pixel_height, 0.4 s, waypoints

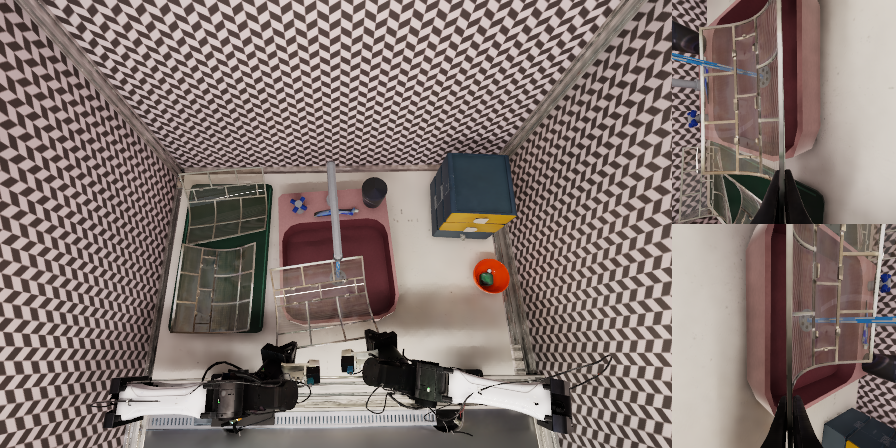R 84 972 44, -39 72 57, -7 -64 77, 2. L -117 959 15, 39 70 60, 6 63 -78, 2. Camera 1150, 0 94 35, 100 0 0

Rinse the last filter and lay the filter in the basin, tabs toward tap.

R356338174500491498498 L280353186497492496498
